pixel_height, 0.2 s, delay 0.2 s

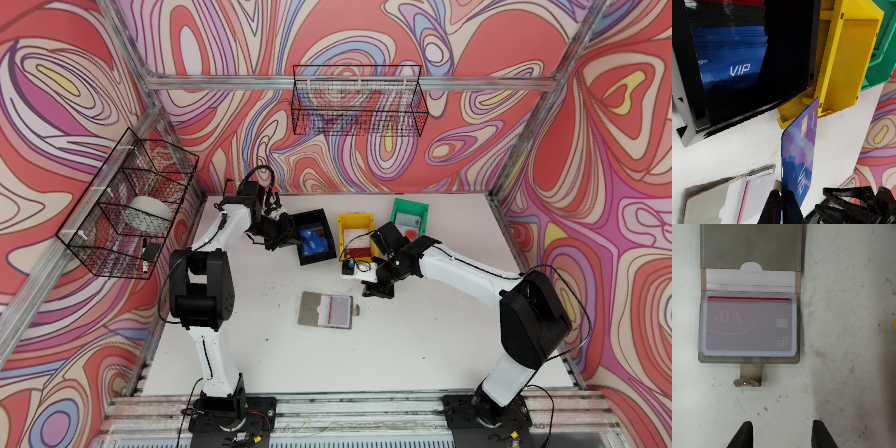R 81 777 415, -47 88 8, 7 -5 100, 34. L -107 734 548, 69 71 16, 68 -71 19, 0. Camera 878, 0 77 64, 100 0 0

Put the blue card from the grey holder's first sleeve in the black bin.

R366272098506496478480 L303227139501498501499
